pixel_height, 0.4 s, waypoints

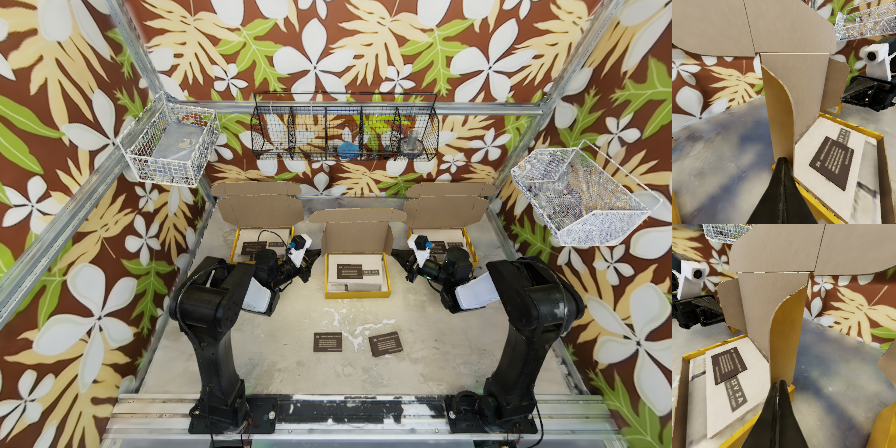R 184 701 455, -80 14 58, 59 2 81, 0. L -52 698 458, 76 13 63, 64 -2 -77, 0. Camera 802, 0 77 63, 100 0 0

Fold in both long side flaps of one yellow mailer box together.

R393251116504501501500 L322251117504500499500
